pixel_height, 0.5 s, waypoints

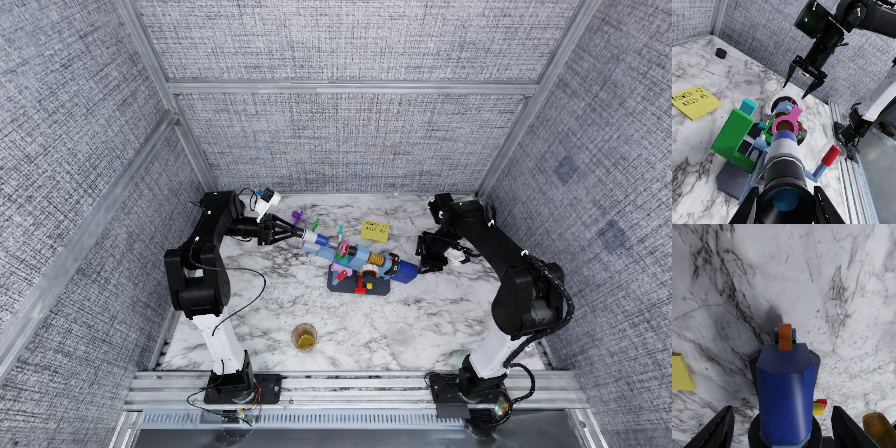R 260 741 451, -25 97 1, -9 -1 -100, 62. L -126 626 485, 98 21 6, 16 -50 -85, 34. Camera 878, 0 78 63, 100 0 0

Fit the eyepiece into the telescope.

R421262137 L292231251519507499497
